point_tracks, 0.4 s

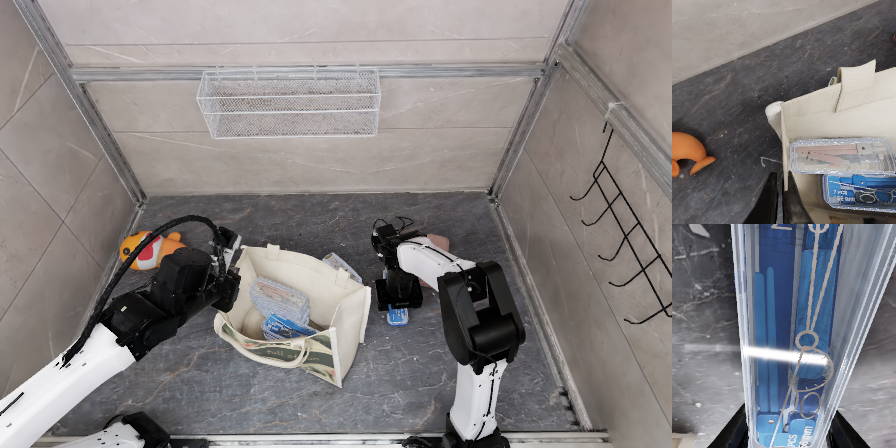R 151 210 933, 7 67 74, 100 -10 0, 52. L -212 99 771, 24 -19 95, 91 38 -16, 3. Camera 886, -1 -65 -76
0: (399.5, 281.6, 0.844)
1: (382.3, 310.1, 0.933)
2: (411.4, 307.3, 0.933)
10: (198.0, 293.9, 0.656)
11: (237.4, 274.7, 0.769)
12: (227.8, 270.3, 0.772)

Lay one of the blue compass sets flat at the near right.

0: (397.0, 281.8, 0.861)
1: (378.7, 308.5, 0.950)
2: (404.2, 306.0, 0.954)
10: (198.1, 293.8, 0.656)
11: (236.9, 274.4, 0.769)
12: (228.5, 270.5, 0.772)
